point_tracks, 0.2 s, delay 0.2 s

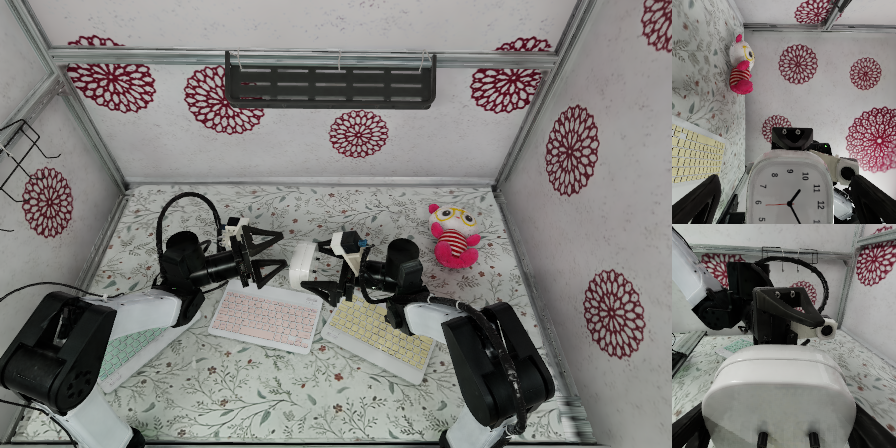R -46 83 790, -98 -14 11, 18 -76 62, 86. L -120 57 824, 94 -24 23, 2 -64 -77, 93. Camera 881, 1 -63 -77
0: (372.9, 275.0, 0.777)
1: (307.2, 288.5, 0.758)
2: (318.7, 244.4, 0.823)
10: (220.1, 267.1, 0.797)
11: (275.6, 234.8, 0.780)
12: (280.8, 266.8, 0.867)

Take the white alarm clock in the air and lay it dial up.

0: (372.9, 275.0, 0.777)
1: (309.5, 279.5, 0.770)
2: (316.6, 252.3, 0.811)
10: (233.4, 269.7, 0.789)
11: (288.2, 233.3, 0.779)
12: (292.2, 265.7, 0.865)
